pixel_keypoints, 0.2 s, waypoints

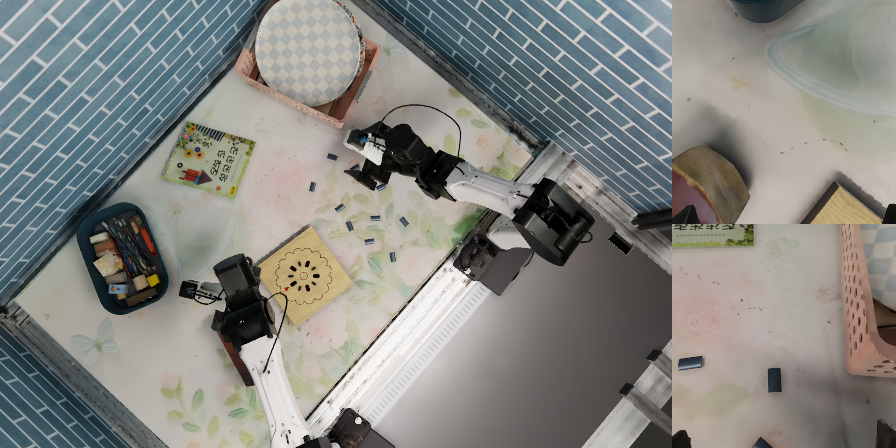R 48 -162 1209, -73 -22 65, 35 -93 8, 94. L -230 147 1128, -44 -5 90, 24 -97 7, 94. Camera 1283, 0 -9 -100

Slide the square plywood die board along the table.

R562405498511431498528363499 L412600506413557515401633511
